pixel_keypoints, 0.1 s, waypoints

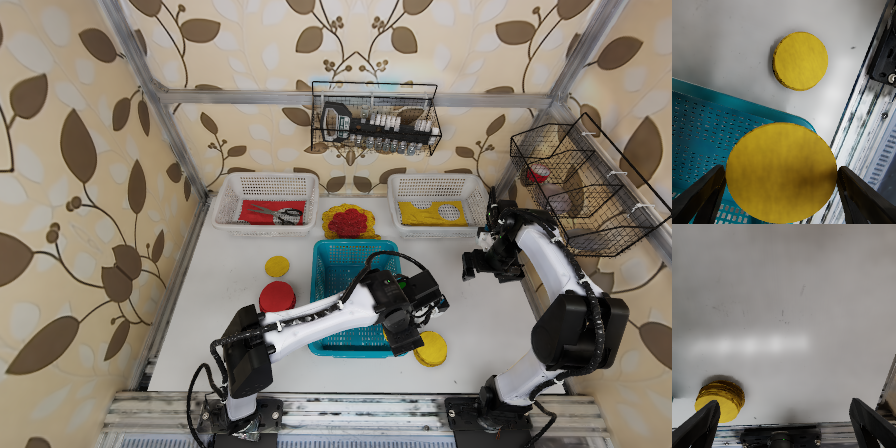R 401 147 839, -1 63 78, 100 5 -3, 93. L 153 249 730, 28 53 80, 28 75 -60, 81. Camera 900, 0 -62 -79

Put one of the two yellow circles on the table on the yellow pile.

R665544501623579500668582501 L580634505592687507578629501
